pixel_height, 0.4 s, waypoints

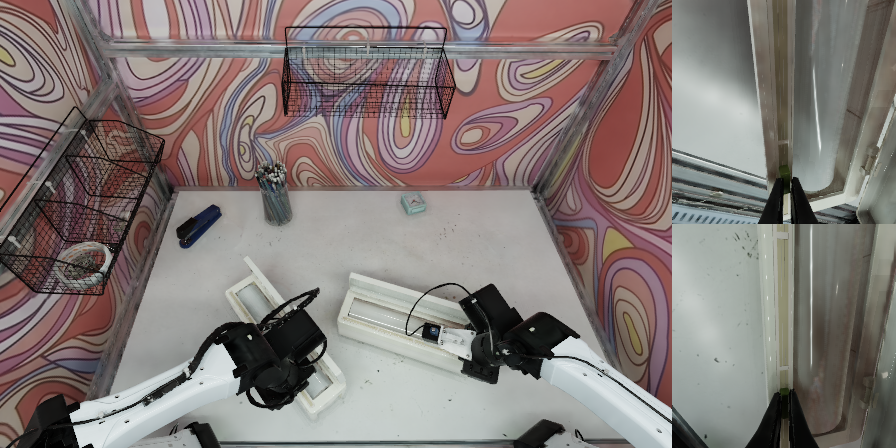R 262 786 303, -11 95 28, 32 -23 92, 7. L -79 784 244, 18 98 13, 76 -22 61, 6. Camera 880, 0 77 64, 100 0 0

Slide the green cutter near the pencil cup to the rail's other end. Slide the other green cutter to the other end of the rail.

R463354095500500500496 L296384096500500500496
